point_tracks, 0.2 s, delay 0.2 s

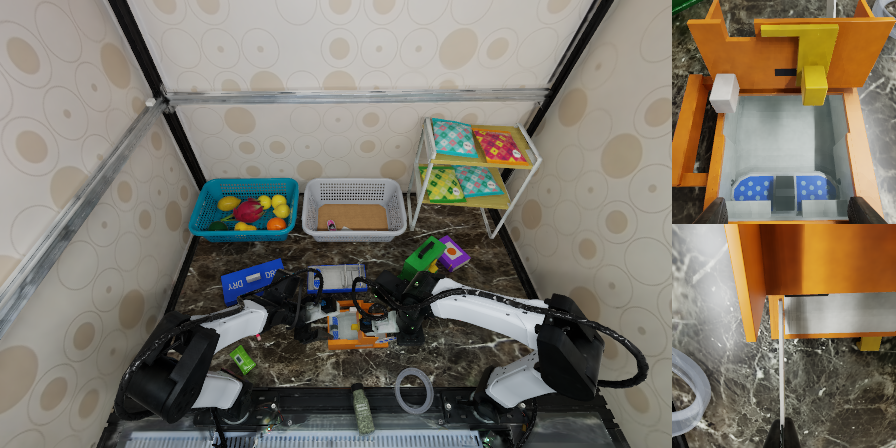R 174 295 795, 0 64 77, -4 -77 64, 1. L -21 278 828, 77 38 50, 3 77 -64, 65. Camera 875, 0 -64 -77
0: (410.2, 316.8, 0.703)
1: (402.2, 338.9, 0.788)
2: (400.8, 331.0, 0.802)
10: (291.5, 314.3, 0.768)
11: (328.5, 340.0, 0.801)
12: (328.1, 309.7, 0.855)

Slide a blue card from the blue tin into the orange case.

0: (407.1, 317.5, 0.703)
1: (399.5, 339.4, 0.789)
2: (398.1, 331.8, 0.802)
10: (291.0, 315.4, 0.769)
11: (327.4, 341.5, 0.803)
12: (326.8, 311.0, 0.858)
